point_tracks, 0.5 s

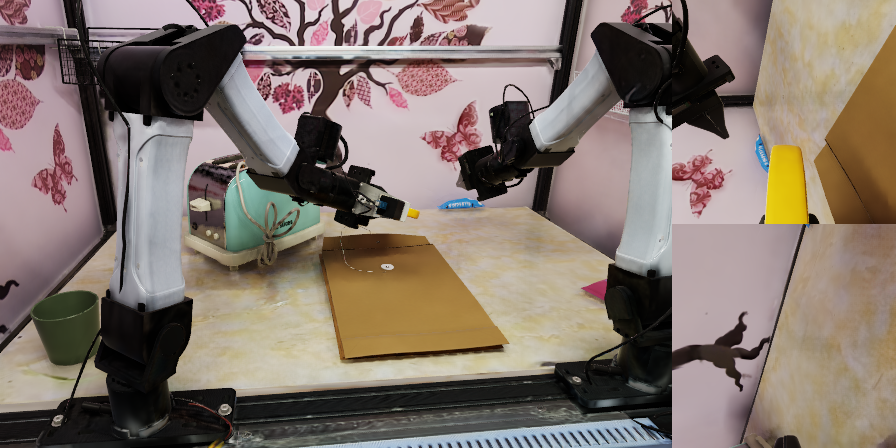R 272 -88 987, -29 15 95, 31 95 -6, 0. L 98 -30 821, 84 21 51, -29 95 8, 12. Camera 399, 0 -94 -34
0: (497.1, 168.0, 0.874)
1: (461.0, 178.4, 0.988)
2: (463.9, 187.2, 0.987)
10: (334.8, 190.7, 0.760)
11: (388.4, 215.8, 0.822)
12: (393.7, 198.8, 0.819)

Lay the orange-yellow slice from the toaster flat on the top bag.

0: (497.1, 168.1, 0.874)
1: (460.9, 178.4, 0.988)
2: (463.9, 187.2, 0.987)
10: (357.7, 243.9, 0.776)
11: (406.5, 262.8, 0.844)
12: (413.5, 247.6, 0.836)
